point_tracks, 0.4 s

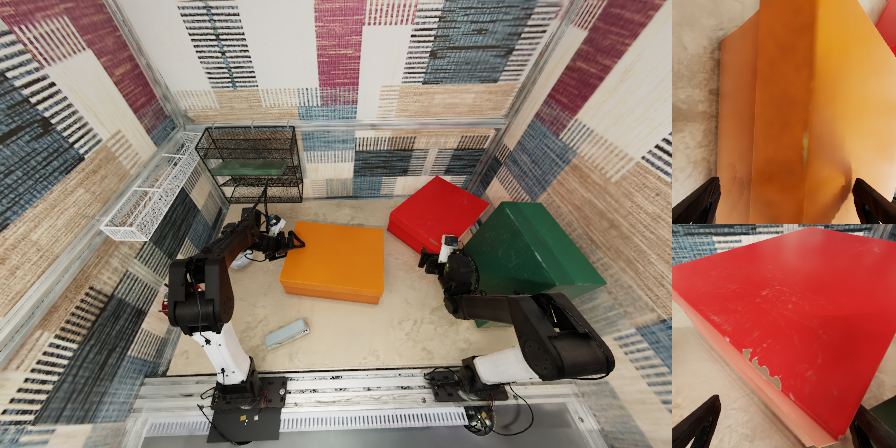R 363 99 822, 11 -50 86, 99 9 -8, 93. L -154 92 828, 68 24 70, 72 -41 -56, 93. Camera 796, -1 -63 -78
0: (446.5, 274.6, 0.719)
1: (420.4, 250.0, 0.826)
2: (452.4, 253.0, 0.817)
10: (264.2, 243.3, 0.744)
11: (303.7, 243.7, 0.796)
12: (284.5, 254.5, 0.859)

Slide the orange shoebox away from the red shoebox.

0: (432.7, 268.6, 0.727)
1: (407.9, 246.1, 0.833)
2: (437.0, 247.3, 0.829)
10: (242.4, 251.4, 0.741)
11: (282.2, 253.4, 0.807)
12: (261.3, 263.6, 0.856)
